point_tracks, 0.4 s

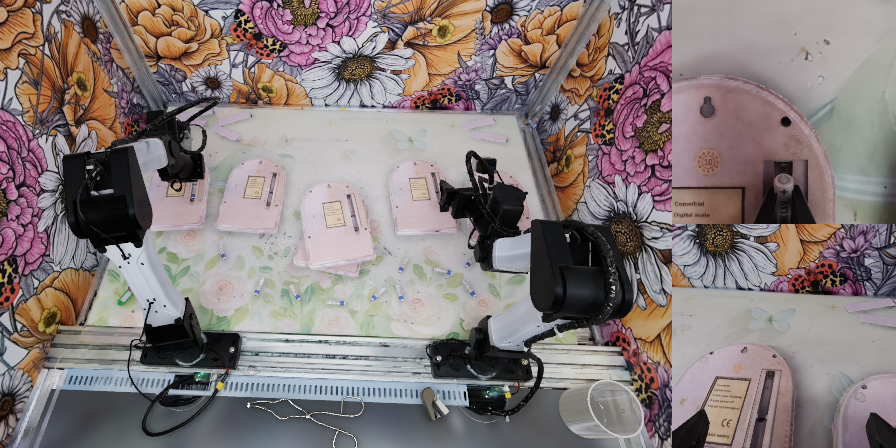R 301 -97 902, -15 -66 74, 99 -10 11, 93. L -378 -134 1003, -2 6 100, 100 -6 3, 9. Camera 842, 0 -51 -86
0: (483.8, 215.7, 0.813)
1: (439.4, 185.4, 0.895)
2: (484.4, 181.4, 0.908)
10: (176.1, 164.0, 0.884)
11: (199.6, 173.4, 1.004)
12: (188.5, 174.0, 1.003)

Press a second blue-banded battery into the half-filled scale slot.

0: (483.8, 215.7, 0.813)
1: (439.4, 185.3, 0.895)
2: (484.4, 181.3, 0.908)
10: (175.9, 165.2, 0.881)
11: (197.8, 174.9, 1.001)
12: (190.2, 175.2, 1.000)
